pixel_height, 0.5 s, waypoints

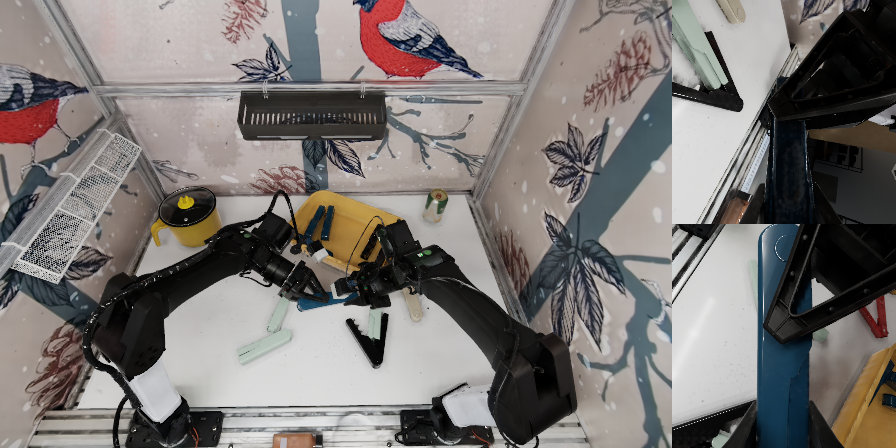R 26 689 365, -72 69 4, -24 -30 92, 28. L -33 674 349, 83 40 -39, 33 -92 -22, 26. Camera 869, 0 76 65, 100 0 0

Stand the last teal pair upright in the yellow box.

R347294185545510516478 L320296203545511516481
